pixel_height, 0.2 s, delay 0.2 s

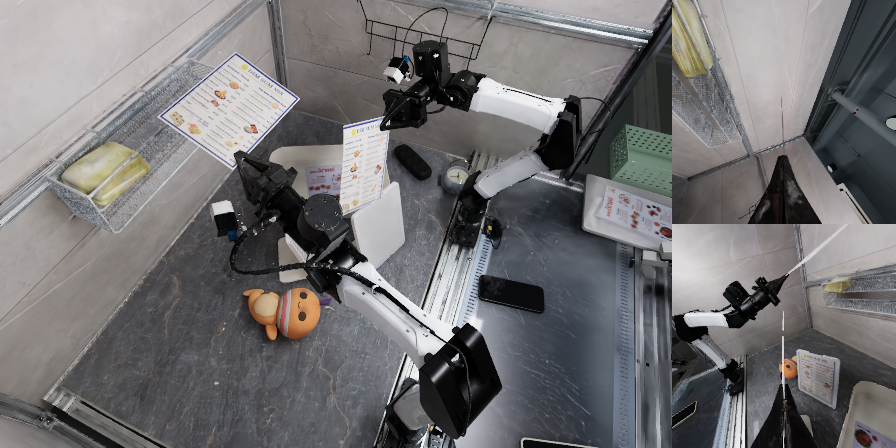R 103 574 699, -69 7 -72, -68 27 68, 1. L -157 468 484, -69 -38 62, 32 -92 -21, 0. Camera 955, 0 80 60, 100 0 0

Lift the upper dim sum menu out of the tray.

R385126382500500501499 L242159487500500500499
